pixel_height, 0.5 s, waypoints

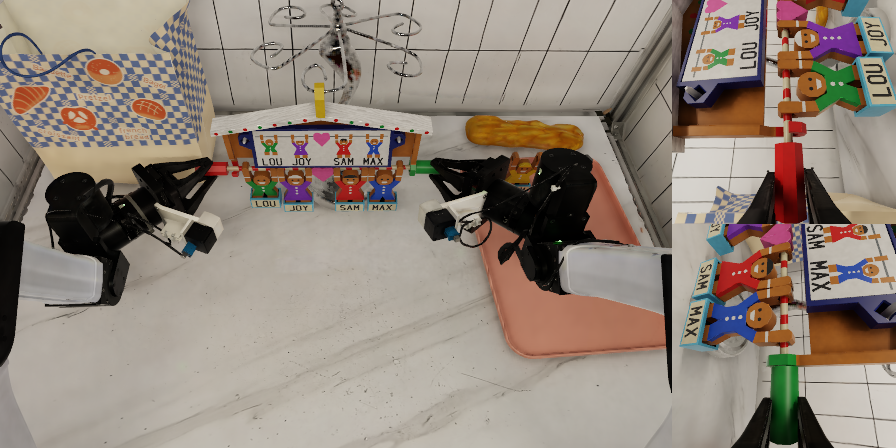R 157 560 471, -70 19 69, 0 -97 26, 20. L -190 568 474, 73 2 69, 2 100 -4, 20. Camera 714, 1 83 56, 100 -1 0

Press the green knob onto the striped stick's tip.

R437172153500499500525 L207171145500500501524
